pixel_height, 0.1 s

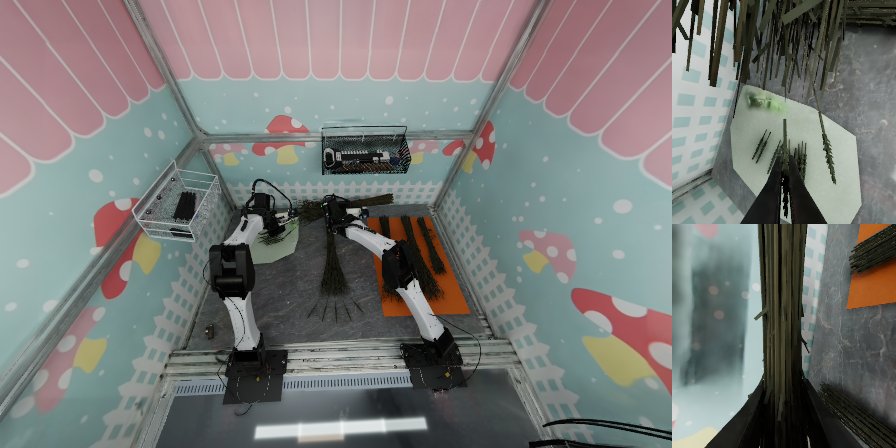R 65 706 710, 35 33 88, 13 91 -39, 37. L -236 765 632, 21 83 51, 42 39 -82, 5. Camera 884, 1 76 65, 100 -2 0

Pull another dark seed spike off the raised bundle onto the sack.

R348206180500498503463 L275228126500498503495
